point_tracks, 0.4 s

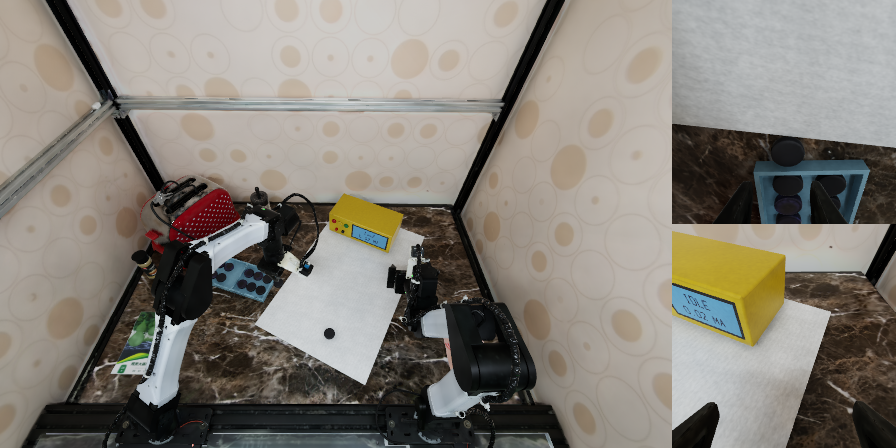R 223 136 903, 7 -38 92, 100 4 -6, 94. L -177 151 917, -2 66 75, -34 70 -63, 39. Camera 845, 2 -67 -74
0: (416.1, 292.1, 0.792)
1: (390.2, 267.7, 0.906)
2: (428.0, 269.5, 0.899)
10: (273.2, 249.6, 0.827)
11: (274.2, 280.5, 0.898)
12: (282.9, 265.3, 0.935)

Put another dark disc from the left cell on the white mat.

0: (416.1, 292.1, 0.792)
1: (390.2, 267.7, 0.906)
2: (428.1, 269.5, 0.899)
10: (272.4, 250.9, 0.832)
11: (273.3, 282.2, 0.901)
12: (282.1, 266.8, 0.939)
